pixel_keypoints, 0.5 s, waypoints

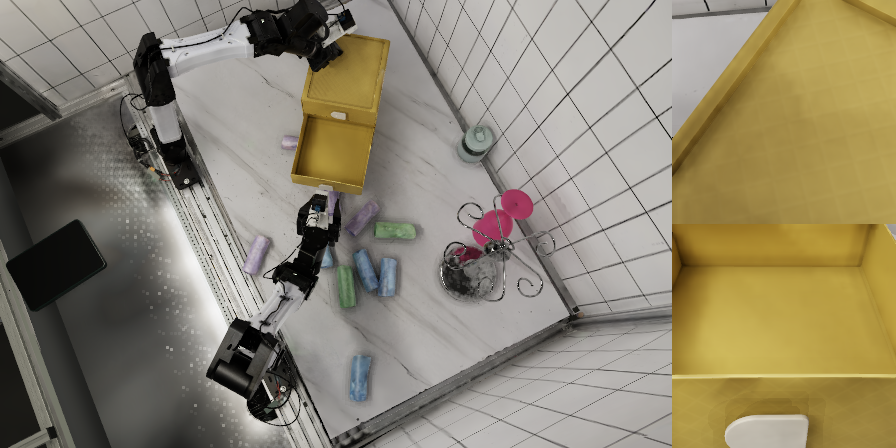R -26 -53 1291, 20 -81 55, 98 19 -8, 55. L 4 -422 1287, 64 -8 77, 37 90 -21, 0. Camera 1391, 0 -23 -97

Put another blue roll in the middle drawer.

R485570465470543503504537504 L468234505502253506499243506
